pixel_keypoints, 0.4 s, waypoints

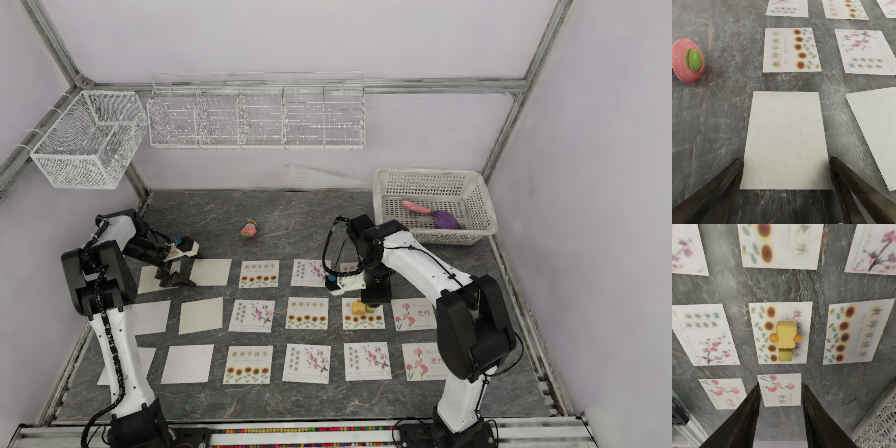R 91 181 874, 0 63 77, -1 -77 63, 41. L -405 131 1009, 73 43 53, 1 77 -64, 88. Camera 883, 1 -63 -78

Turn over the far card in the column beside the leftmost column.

R541571500537628497536591503 L315536481352586486361541481
